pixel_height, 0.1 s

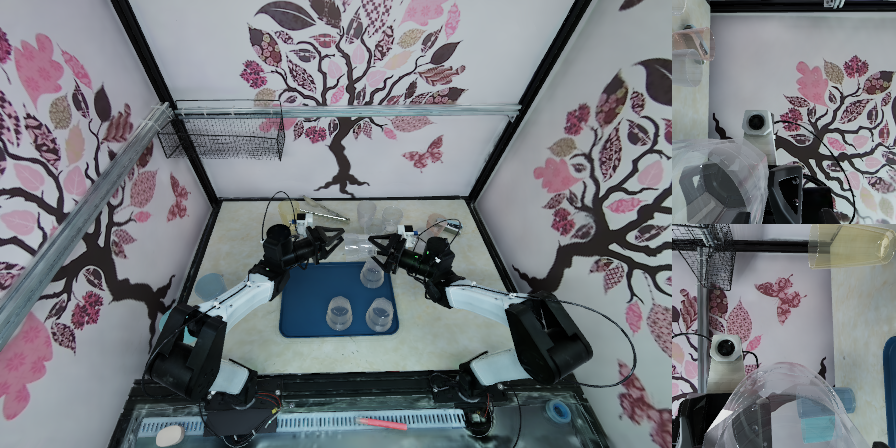R 114 658 469, -87 7 48, 8 100 -1, 68. L 14 609 471, 88 5 47, 5 -100 1, 29. Camera 878, 1 76 65, 100 -1 0

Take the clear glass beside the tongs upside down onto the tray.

R372253198505490473459 L330239265499501501501
